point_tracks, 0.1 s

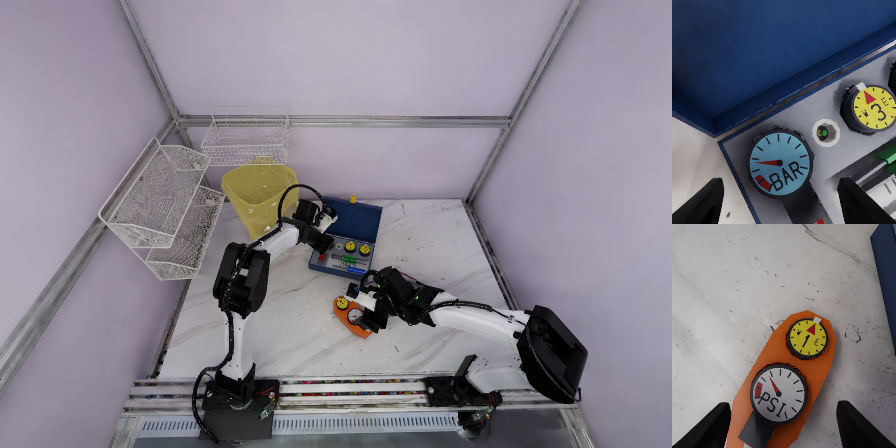R 75 264 842, -59 35 73, 30 -74 60, 71. L -44 59 1018, 39 21 90, 72 54 -44, 72. Camera 901, 2 -64 -77
0: (389.8, 305.6, 0.755)
1: (357.0, 325.4, 0.815)
2: (364.3, 297.5, 0.869)
10: (308.2, 234.3, 0.911)
11: (333.0, 247.3, 0.998)
12: (315.5, 233.1, 1.039)

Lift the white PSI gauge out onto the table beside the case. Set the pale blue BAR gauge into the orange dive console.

0: (389.0, 306.2, 0.758)
1: (356.5, 325.8, 0.819)
2: (363.9, 298.1, 0.873)
10: (308.6, 234.1, 0.915)
11: (332.9, 247.2, 1.002)
12: (315.7, 233.2, 1.042)
